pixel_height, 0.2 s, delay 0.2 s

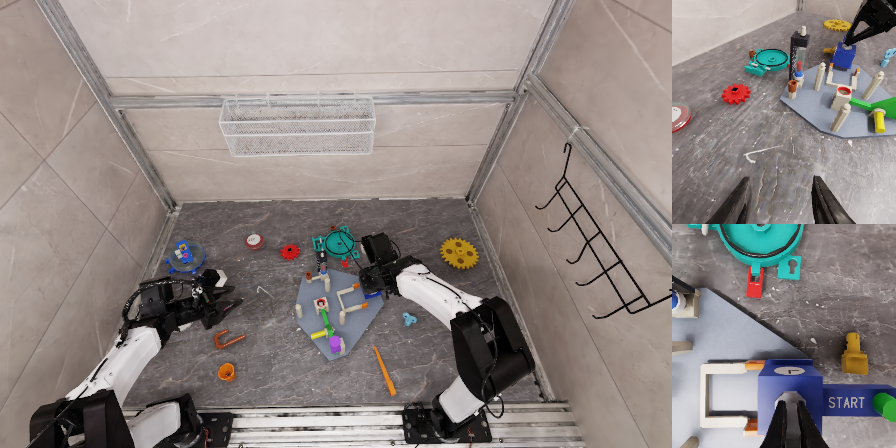R 98 809 460, -13 88 45, 96 -1 29, 9. L -276 761 383, 72 43 55, 61 -1 -79, 41. Camera 896, -1 77 64, 100 1 0

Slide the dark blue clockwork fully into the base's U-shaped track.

R368285071496499499491 L234296135500500500499
